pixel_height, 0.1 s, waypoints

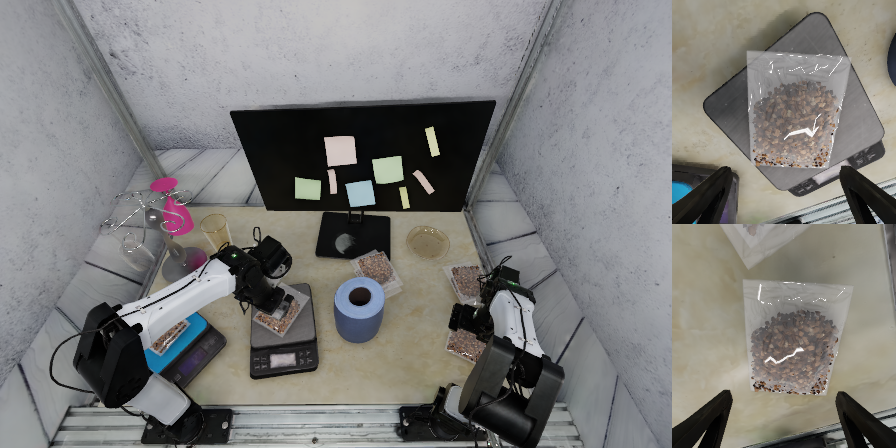R 351 812 326, 1 100 8, 90 2 -43, 86. L -185 760 387, 6 99 15, 90 1 -44, 87. Camera 882, -1 75 66, 100 1 0

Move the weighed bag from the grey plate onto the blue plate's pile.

R474332066507506493501 L276303117503507498501
